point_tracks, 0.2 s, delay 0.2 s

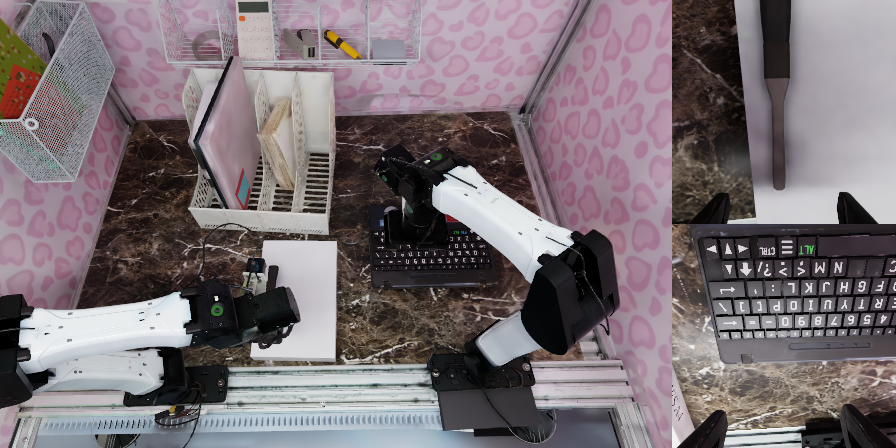R 152 44 810, 5 48 87, 100 -3 -4, 69. L -146 190 796, 7 18 98, 100 5 -8, 65. Camera 875, -2 -50 -87
0: (419.8, 216.0, 0.705)
1: (389.5, 246.7, 0.812)
2: (434.4, 245.6, 0.808)
10: (243.9, 324.4, 0.679)
11: (283.0, 322.2, 0.793)
12: (240.6, 319.4, 0.800)

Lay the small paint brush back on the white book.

0: (420.1, 216.7, 0.703)
1: (389.5, 247.9, 0.809)
2: (434.9, 246.6, 0.806)
10: (227.1, 327.2, 0.653)
11: (269.0, 325.7, 0.769)
12: (222.5, 322.3, 0.773)
